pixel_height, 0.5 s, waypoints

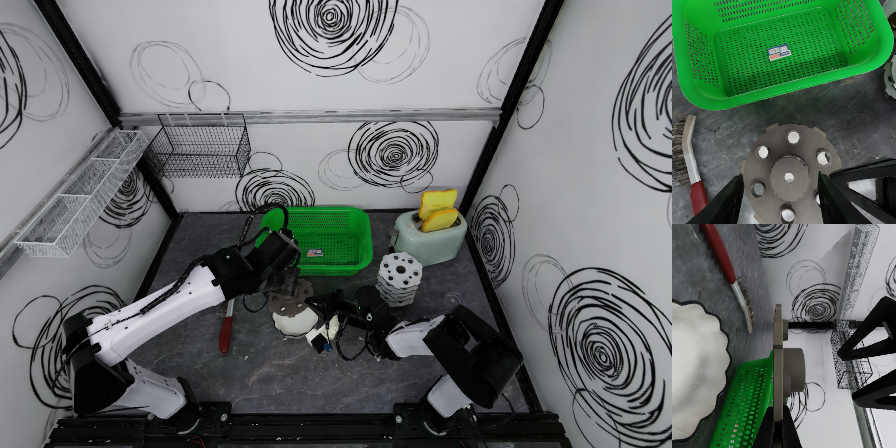R -76 735 391, -91 16 37, -12 -98 13, 6. L -138 663 423, 14 83 54, 96 1 -27, 56. Camera 882, -1 74 67, 100 1 0

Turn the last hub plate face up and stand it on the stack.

R307293185499500517494 L258289225503490495499
